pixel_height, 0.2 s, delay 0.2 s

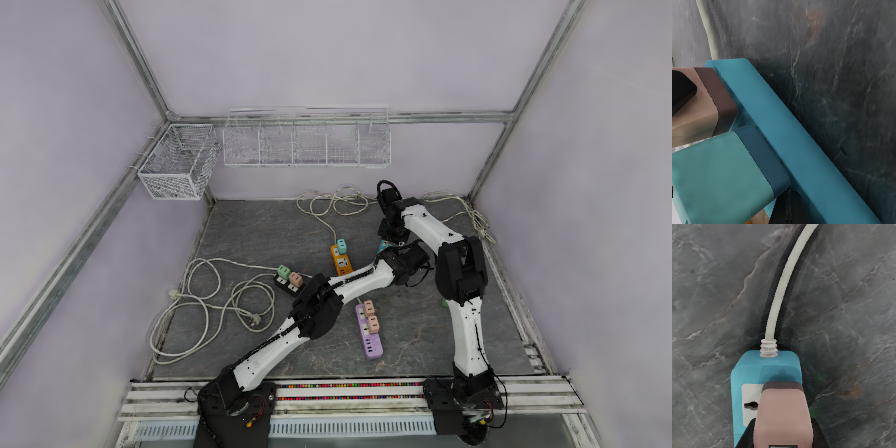R 204 811 593, 10 95 28, 93 2 -37, 26. L 173 839 516, -4 72 70, 19 69 -70, 0. Camera 884, 0 77 63, 100 0 0

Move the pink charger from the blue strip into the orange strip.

R392237083501500500474 L383264031496500503500
